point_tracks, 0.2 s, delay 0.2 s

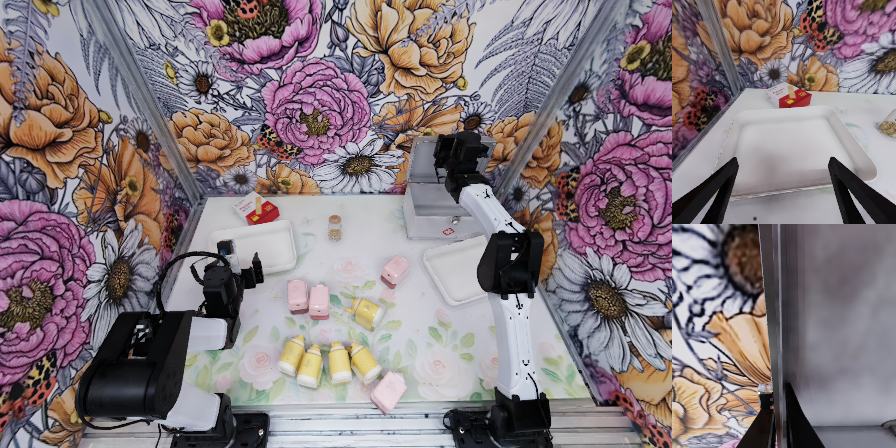R 333 -268 913, 0 -71 71, 0 71 71, 10. L -271 97 810, -12 -55 83, 99 -9 8, 93. Camera 798, 0 -65 -76
0: (452.3, 159.6, 0.828)
1: (442.9, 134.3, 0.903)
2: (440.4, 143.1, 0.924)
10: (231.2, 290.6, 0.711)
11: (259.6, 256.9, 0.815)
12: (218.2, 260.7, 0.805)

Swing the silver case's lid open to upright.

0: (454.0, 159.7, 0.824)
1: (445.9, 130.9, 0.890)
2: (441.4, 145.7, 0.926)
10: (231.2, 290.6, 0.711)
11: (259.5, 256.8, 0.815)
12: (218.2, 260.7, 0.805)
